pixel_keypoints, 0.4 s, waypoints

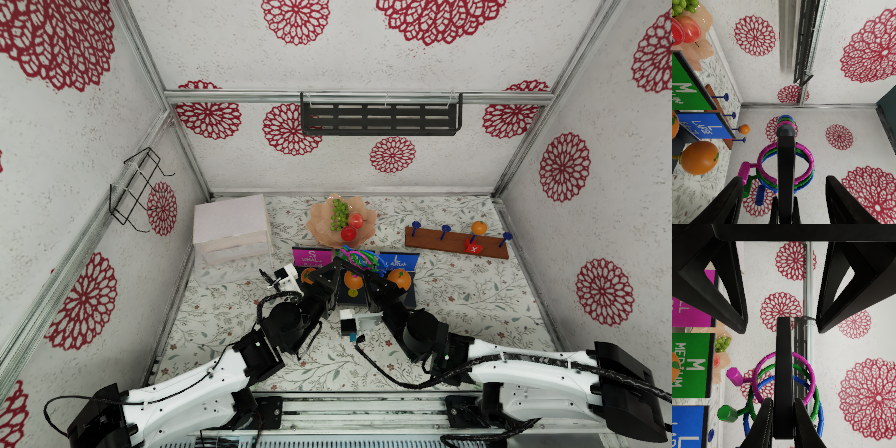R 72 122 694, -51 -67 54, 0 -63 -78, 14. L 0 113 702, 53 -66 53, 0 -62 -78, 59. Camera 894, 0 -63 -78

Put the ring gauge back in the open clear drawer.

R564647500531584492532577508 L473627506504549500504577508
